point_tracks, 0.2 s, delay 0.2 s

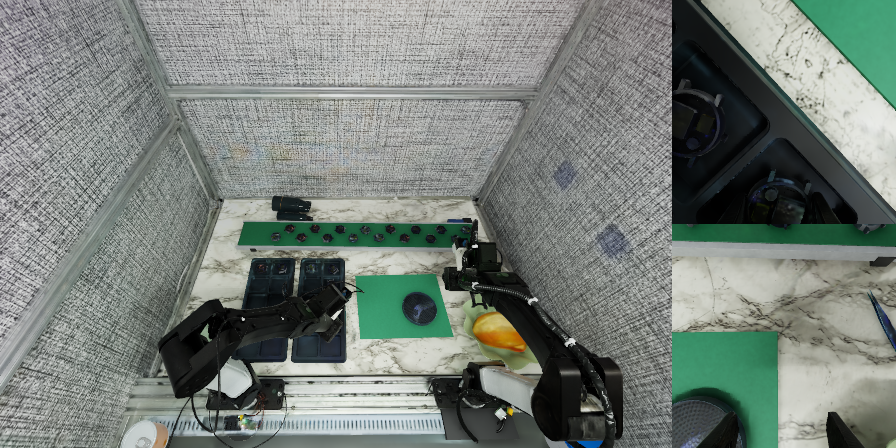R 366 165 869, -1 11 99, 100 -1 1, 52. L -16 308 869, 27 37 89, 73 53 -44, 36. Camera 885, 1 -64 -77
0: (472.5, 280.4, 0.749)
1: (442.0, 277.1, 0.868)
2: (465.0, 276.9, 0.869)
10: (318.4, 320.5, 0.762)
11: (337.4, 329.0, 0.857)
12: (324.4, 316.7, 0.882)

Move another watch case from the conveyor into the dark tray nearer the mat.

0: (472.4, 280.4, 0.749)
1: (442.0, 277.1, 0.868)
2: (465.1, 276.9, 0.869)
10: (318.4, 320.5, 0.762)
11: (339.1, 330.7, 0.854)
12: (322.7, 315.1, 0.885)
